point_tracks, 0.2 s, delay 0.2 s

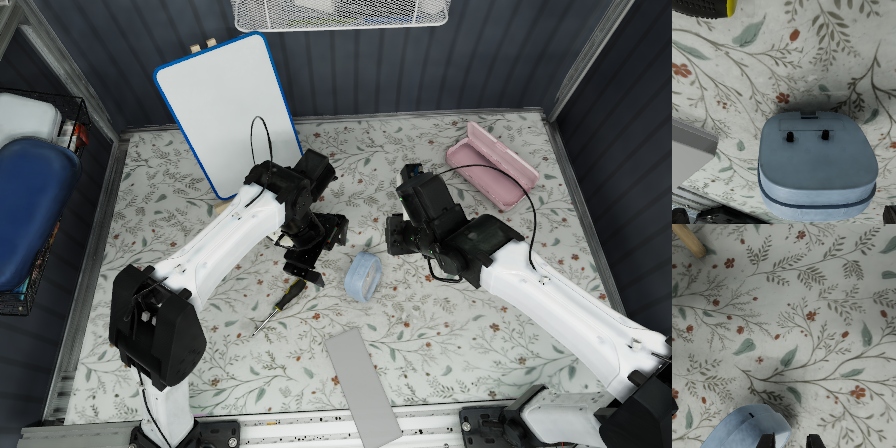R 115 8 743, -24 -10 97, 97 -8 23, 13. L -12 72 763, 37 55 74, 44 -81 38, 88. Camera 836, -2 -45 -89
0: (427.3, 236.6, 0.628)
1: (389.3, 228.9, 0.740)
2: (405.8, 227.4, 0.747)
10: (302.3, 227.4, 0.674)
11: (341.9, 238.4, 0.784)
12: (316.5, 286.2, 0.743)

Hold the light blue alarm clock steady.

0: (427.6, 232.0, 0.622)
1: (395.3, 227.6, 0.738)
2: (411.7, 227.2, 0.743)
10: (317.2, 223.9, 0.692)
11: (353.1, 236.3, 0.802)
12: (329.3, 282.7, 0.758)
